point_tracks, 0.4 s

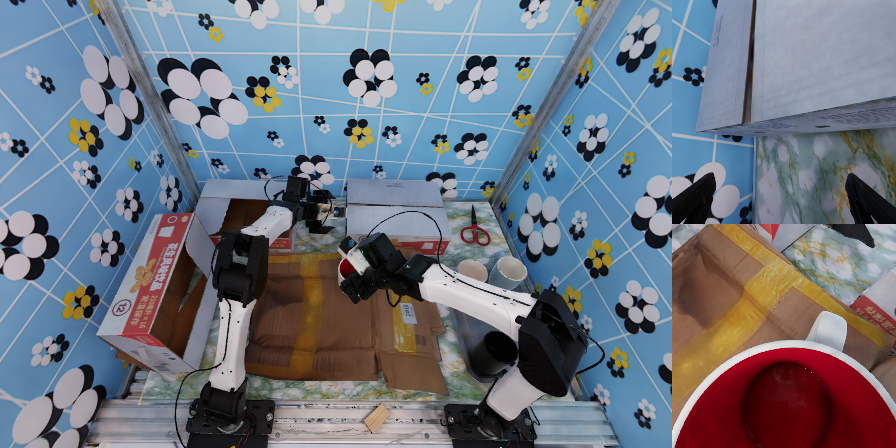R 51 146 840, -44 18 88, 71 -53 46, 84. L -15 -37 1037, 65 2 76, -4 100 1, 92. Camera 886, 1 -64 -76
0: (379.9, 276.9, 0.734)
1: (341.4, 290.5, 0.816)
2: (367.9, 266.8, 0.864)
10: (305.5, 211.0, 0.945)
11: (330.9, 229.7, 1.037)
12: (332.3, 196.1, 1.036)

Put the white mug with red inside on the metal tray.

0: (379.0, 276.3, 0.737)
1: (345.9, 284.7, 0.828)
2: (361.9, 270.4, 0.857)
10: (305.6, 211.0, 0.945)
11: (330.9, 229.8, 1.037)
12: (332.4, 195.9, 1.036)
